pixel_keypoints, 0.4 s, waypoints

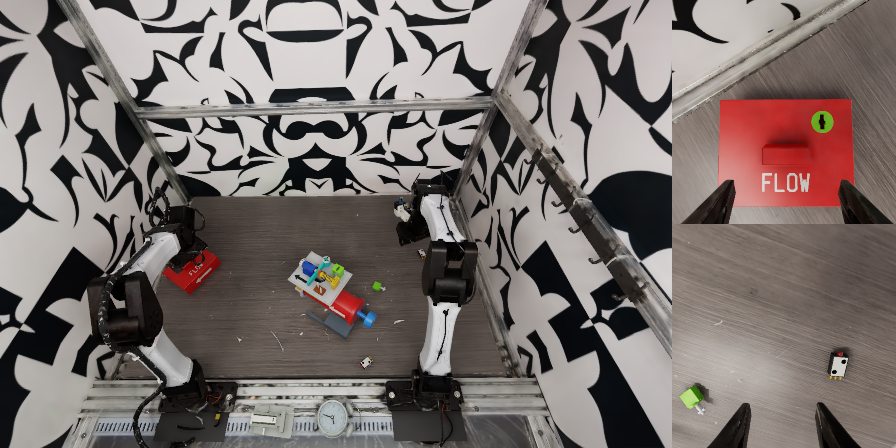R 243 57 992, -6 55 83, 93 -27 25, 44. L -492 109 965, -40 34 85, 54 -67 52, 71. Camera 921, -2 -62 -78

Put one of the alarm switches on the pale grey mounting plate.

R594500511572526519591518517 L350535500363533503339567497
